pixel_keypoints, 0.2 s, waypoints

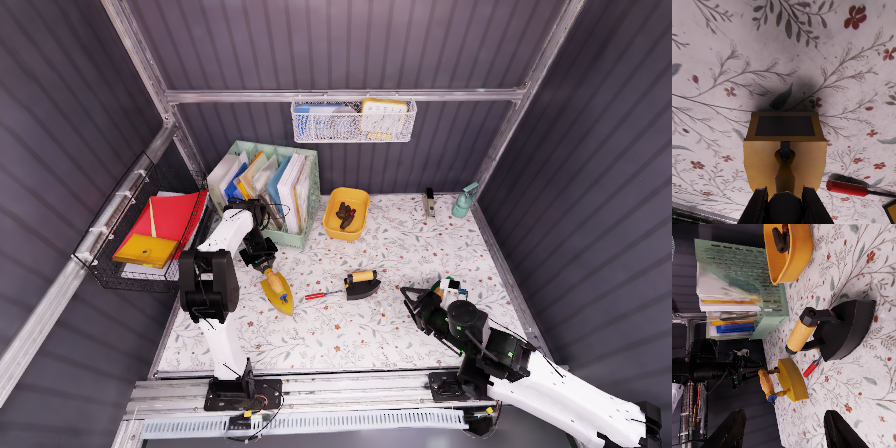R 190 196 733, -56 -34 76, 32 75 57, 46. L -227 142 890, 10 73 67, 82 -44 36, 21. Camera 883, 0 -63 -78

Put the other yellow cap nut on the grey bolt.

R632654493595609542605641511 L420527500435562498427569502
